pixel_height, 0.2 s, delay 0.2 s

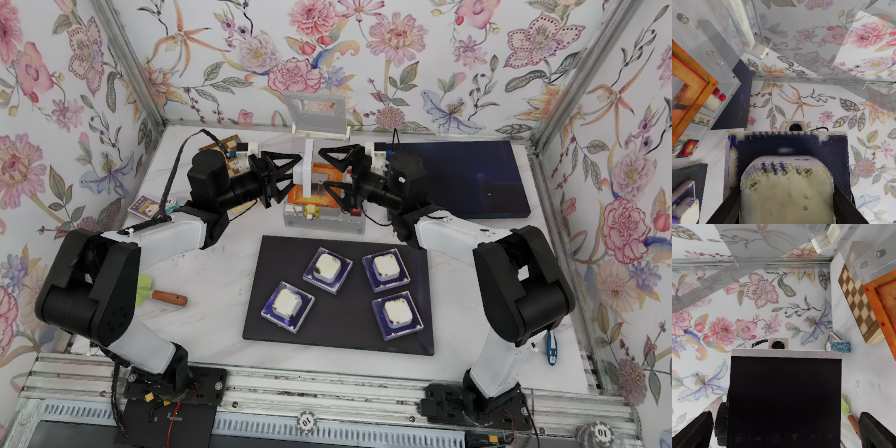R -15 627 548, -86 8 50, 6 100 -5, 93. L -82 629 554, 84 8 53, 5 -100 8, 53. Camera 865, 0 83 55, 100 -1 0

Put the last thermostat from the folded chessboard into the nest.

R324165248503502505501 L296165249506499494483
